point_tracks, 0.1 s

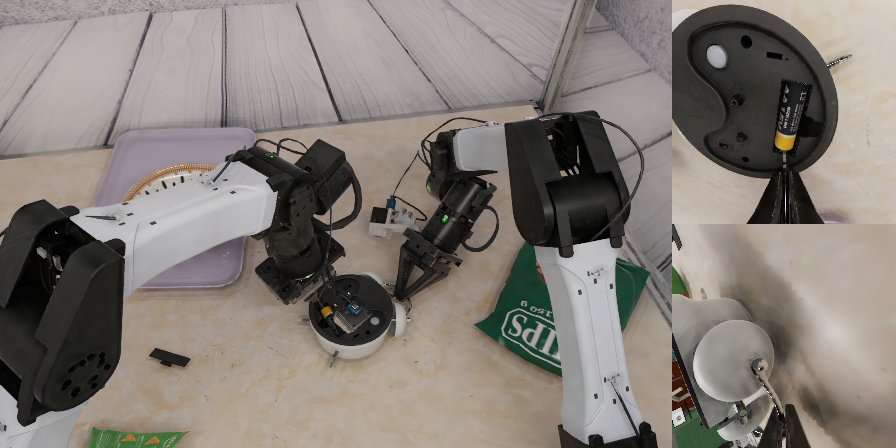R 100 102 835, -54 83 15, 51 18 84, 5. L -32 95 770, 15 57 81, -74 61 -29, 4. Camera 718, 0 -66 -75
0: (448.7, 225.8, 0.818)
1: (399.6, 291.5, 0.825)
2: (406.3, 292.8, 0.846)
10: (293.9, 245.6, 0.673)
11: (305.8, 298.3, 0.766)
12: (319.1, 286.9, 0.773)

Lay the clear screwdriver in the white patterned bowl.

0: (448.2, 226.0, 0.818)
1: (400.0, 292.1, 0.827)
2: (405.4, 293.0, 0.844)
10: (289.5, 251.9, 0.695)
11: (311.2, 314.8, 0.771)
12: (322.3, 305.8, 0.777)
